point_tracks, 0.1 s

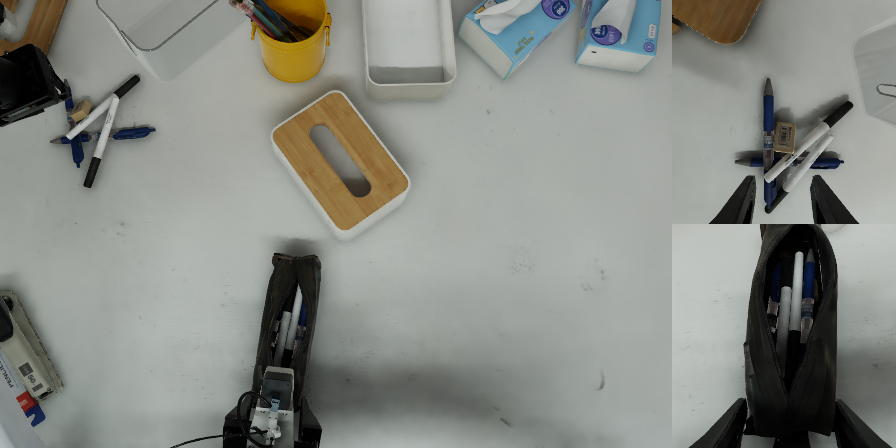R -73 221 791, 3 -49 87, 99 12 4, 59. L -372 -162 838, 17 0 99, 93 -34 -16, 37. Camera 868, 2 -23 -97
0: (264.8, 487.9, 0.686)
1: (244.6, 401.3, 0.789)
2: (308.6, 408.4, 0.792)
10: (-16.3, 78.8, 0.720)
11: (67.9, 90.8, 0.833)
12: (30.4, 107.3, 0.842)

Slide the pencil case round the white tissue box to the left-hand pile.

0: (238.8, 464.8, 0.692)
1: (222.0, 383.5, 0.795)
2: (283.1, 386.0, 0.796)
10: (-16.3, 78.9, 0.720)
11: (67.7, 91.0, 0.833)
12: (30.6, 107.2, 0.842)
